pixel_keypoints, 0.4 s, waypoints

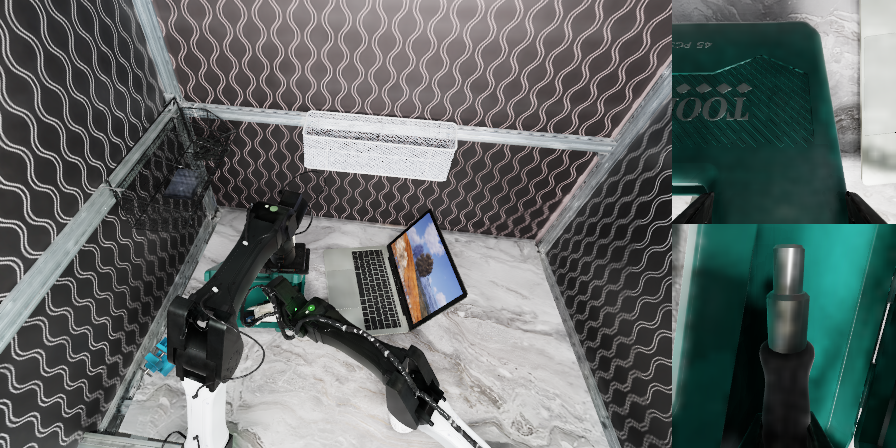R -151 217 945, -35 1 94, -16 -99 -5, 22. L -126 117 841, -4 52 85, 100 3 3, 74. Camera 876, 3 -67 -74

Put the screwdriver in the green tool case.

R457626500447618500445602499 L446536500468570500434568500
